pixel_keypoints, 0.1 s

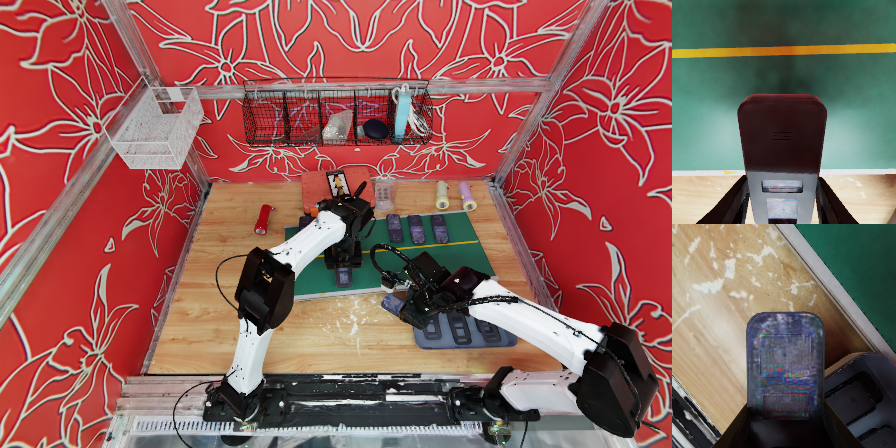R 189 230 794, -25 46 86, 58 -64 51, 47. L 21 128 878, 2 61 79, 100 -6 2, 47. Camera 864, -2 -61 -79

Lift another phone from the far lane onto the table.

R577614498553636509556625482 L522525503524559503517560503
